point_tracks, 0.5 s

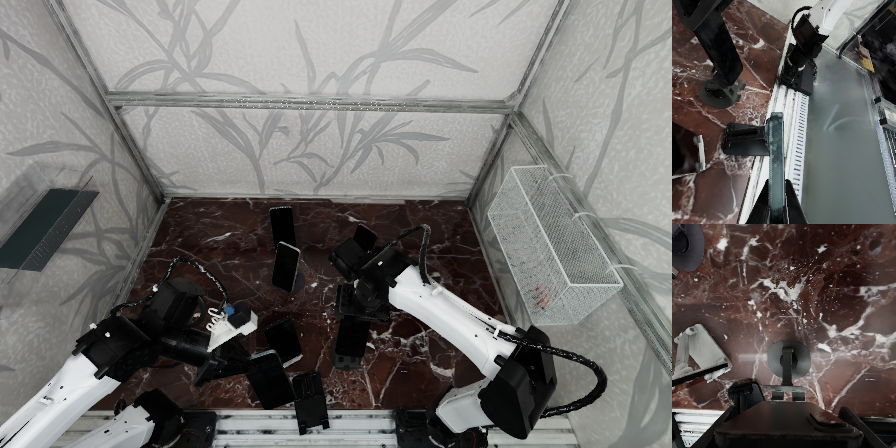R 50 205 759, -13 50 86, 99 15 6, 71. L -163 269 623, 81 45 37, 19 40 -90, 8. Camera 886, 2 -64 -77
0: (368.3, 296.0, 0.656)
1: (338.0, 309.5, 0.756)
2: (376.7, 314.9, 0.762)
10: (189.0, 345.8, 0.578)
11: (250.3, 371.3, 0.610)
12: (251.0, 359.7, 0.635)

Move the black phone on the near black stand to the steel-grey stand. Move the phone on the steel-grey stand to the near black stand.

0: (354.7, 301.3, 0.689)
1: (333.7, 319.8, 0.786)
2: (366.2, 321.4, 0.788)
10: (215.1, 366.6, 0.578)
11: (275.8, 386.8, 0.616)
12: (275.5, 377.8, 0.634)
